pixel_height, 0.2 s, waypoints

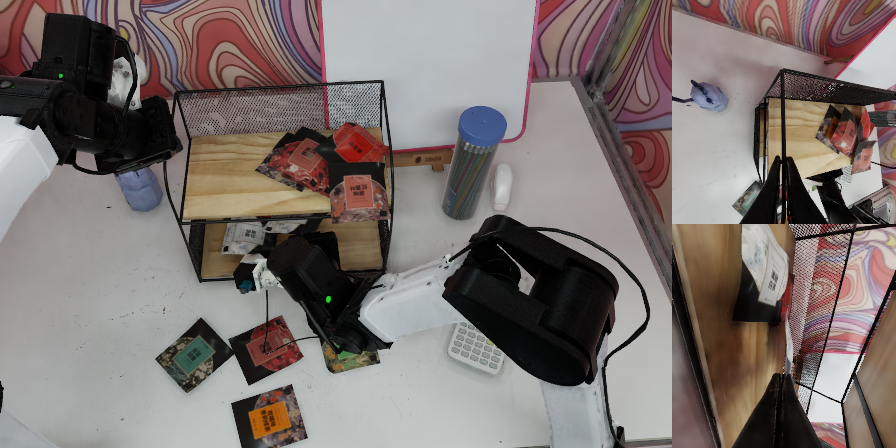R -44 726 480, -17 41 90, -9 -91 40, 4. L -217 549 506, 28 79 54, 93 -37 5, 4. Camera 790, 0 82 57, 100 1 0

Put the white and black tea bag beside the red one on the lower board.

R310237064500500500496 L171149238496500500496
